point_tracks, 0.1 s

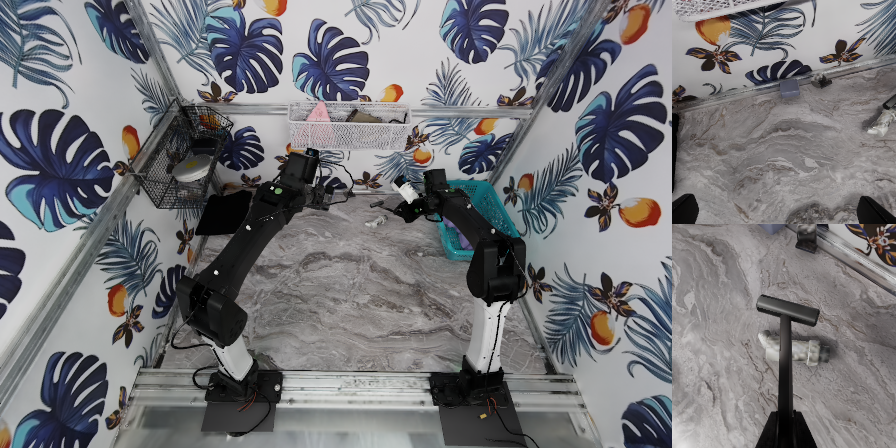R 216 -45 982, -51 10 85, 74 -46 50, 9. L -77 -96 803, 9 -21 97, 97 25 -4, 93. Camera 881, 1 -63 -78
0: (423.9, 206.0, 0.879)
1: (394.7, 213.2, 0.975)
2: (399.9, 209.5, 0.989)
10: (300.4, 195.1, 0.687)
11: (328.3, 195.2, 0.801)
12: (290.5, 185.8, 0.806)

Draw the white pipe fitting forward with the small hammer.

0: (421.3, 211.8, 0.853)
1: (393.1, 213.4, 0.954)
2: (397.3, 211.1, 0.963)
10: (308.5, 197.1, 0.717)
11: (337.3, 198.4, 0.826)
12: (301.9, 187.2, 0.838)
